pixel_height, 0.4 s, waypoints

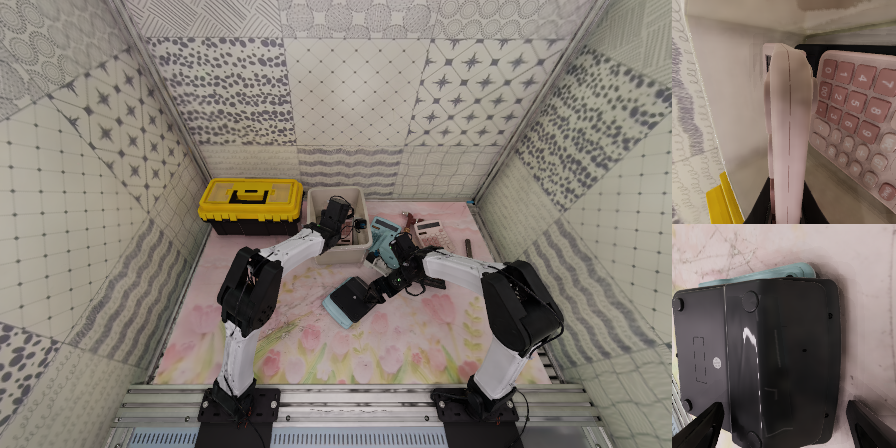R 127 761 328, -60 79 -11, 62 54 57, 91. L -14 670 574, -1 57 82, 0 82 -57, 15. Camera 799, 0 77 63, 100 0 0

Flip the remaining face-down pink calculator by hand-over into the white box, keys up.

R374296033500501499501 L331221115500500501485
